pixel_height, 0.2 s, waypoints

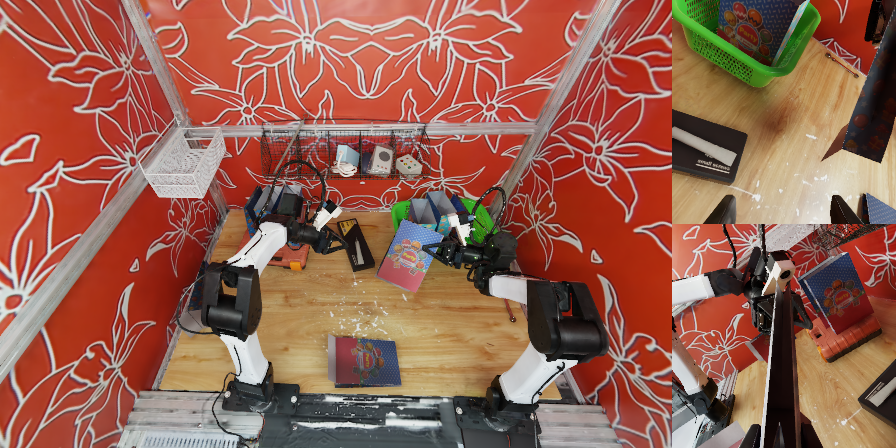R 241 640 491, -98 -3 22, 16 55 82, 24. L -3 675 542, 86 49 14, 36 -40 -84, 51. Camera 881, -2 74 67, 100 2 0

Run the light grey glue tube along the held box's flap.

R441242258486512501496 L343239199502480507499
